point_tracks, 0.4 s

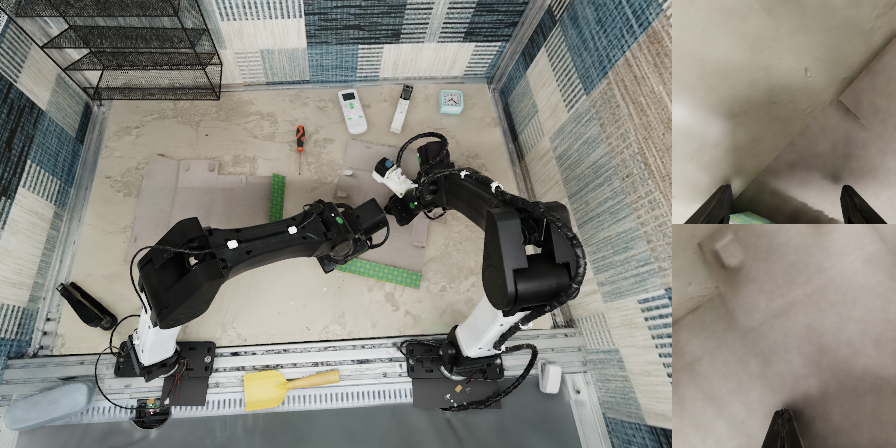R 130 -37 867, -47 17 87, 67 -57 47, 0. L 16 67 822, 9 23 97, 87 -50 3, 66. Camera 807, 1 -37 -93
0: (422.0, 197.8, 0.762)
1: (386.5, 211.4, 0.862)
2: (391.3, 206.9, 0.871)
10: (338.5, 243.4, 0.705)
11: (358.8, 243.4, 0.823)
12: (327.1, 261.7, 0.820)

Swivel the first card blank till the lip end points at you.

0: (421.0, 203.4, 0.772)
1: (387.2, 218.4, 0.872)
2: (392.1, 214.0, 0.881)
10: (350.7, 252.4, 0.697)
11: (368.3, 249.9, 0.816)
12: (339.3, 272.2, 0.810)
